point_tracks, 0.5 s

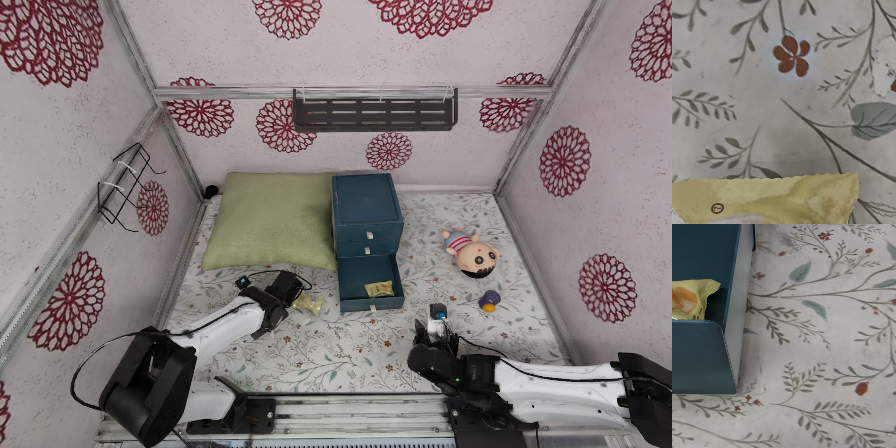R 231 258 818, -6 -39 92, 100 -6 4, 35. L -201 258 864, -30 30 90, 77 -49 42, 42. Camera 885, -1 -64 -77
0: (441.9, 359.7, 0.708)
1: (414.4, 324.3, 0.817)
2: (435.4, 322.7, 0.819)
10: (266.9, 316.3, 0.755)
11: (272.1, 311.2, 0.877)
12: (252.6, 324.9, 0.851)

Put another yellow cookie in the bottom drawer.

0: (441.9, 359.6, 0.708)
1: (414.2, 324.4, 0.817)
2: (435.6, 322.7, 0.819)
10: (292.7, 301.4, 0.752)
11: (292.7, 297.0, 0.873)
12: (275.5, 311.1, 0.848)
